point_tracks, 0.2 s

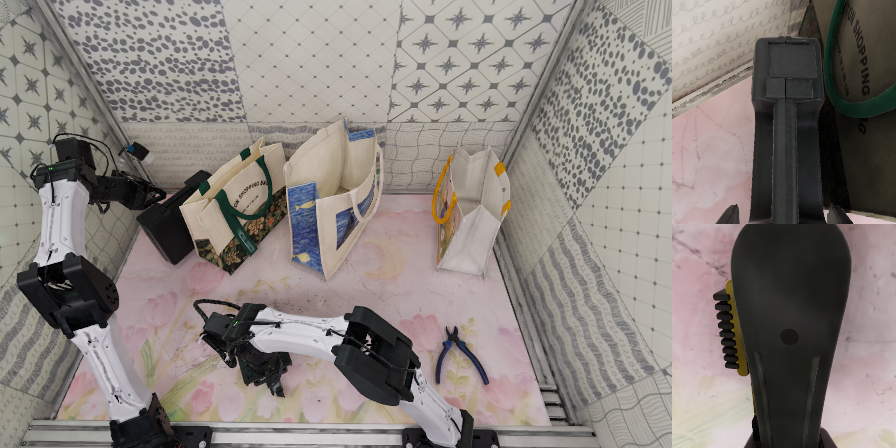R -146 343 812, 4 65 75, 91 -34 24, 26. L -462 -82 909, 43 -3 90, 82 43 -37, 45. Camera 885, -1 -63 -77
0: (261.6, 354.0, 0.721)
1: (262.4, 378.3, 0.806)
2: (281.6, 369.4, 0.817)
10: (108.3, 189.2, 0.800)
11: (163.7, 196.9, 0.897)
12: (147.6, 186.9, 0.921)

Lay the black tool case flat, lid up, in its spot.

0: (267.8, 343.2, 0.692)
1: (272.7, 366.3, 0.781)
2: (281.4, 362.4, 0.786)
10: (110.9, 189.3, 0.809)
11: (165.7, 197.1, 0.904)
12: (149.6, 187.1, 0.929)
